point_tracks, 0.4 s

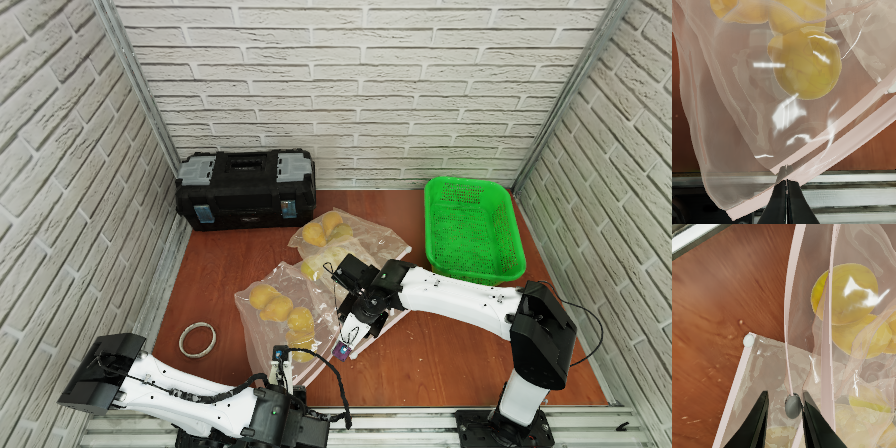R 36 243 814, -29 59 76, -83 -54 11, 28. L -107 371 755, 2 14 99, 100 -2 -2, 0. Camera 883, 0 -63 -78
0: (369.6, 305.9, 0.724)
1: (359.9, 332.5, 0.812)
2: (342.9, 320.8, 0.817)
10: (276.6, 415.3, 0.636)
11: (291.7, 392.8, 0.754)
12: (282.7, 392.9, 0.755)

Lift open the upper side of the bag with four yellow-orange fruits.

0: (378.3, 303.5, 0.708)
1: (362.2, 331.2, 0.793)
2: (345.4, 315.0, 0.800)
10: (284.4, 434.3, 0.618)
11: (302.9, 403.0, 0.736)
12: (294.1, 400.2, 0.739)
